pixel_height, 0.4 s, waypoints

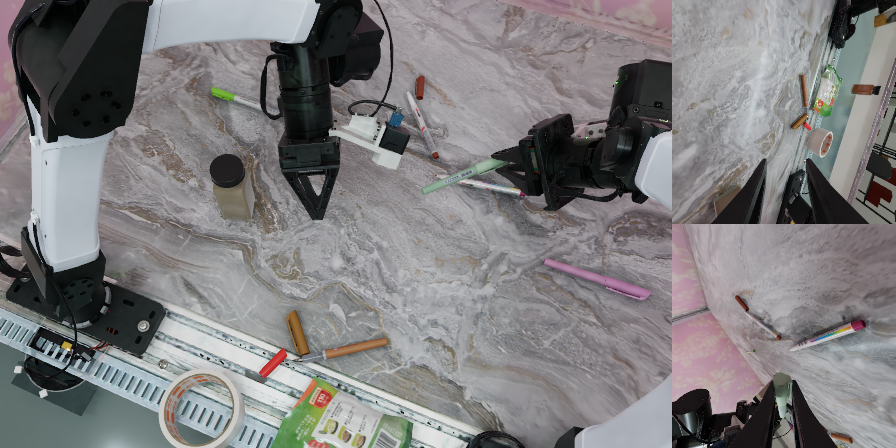R 219 618 389, -53 71 46, 30 66 -68, 16. L -22 600 318, 9 75 -66, -2 -66 -75, 37. Camera 703, 0 90 44, 100 0 0

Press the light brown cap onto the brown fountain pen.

R592227057445554495484 L310243097536565463503
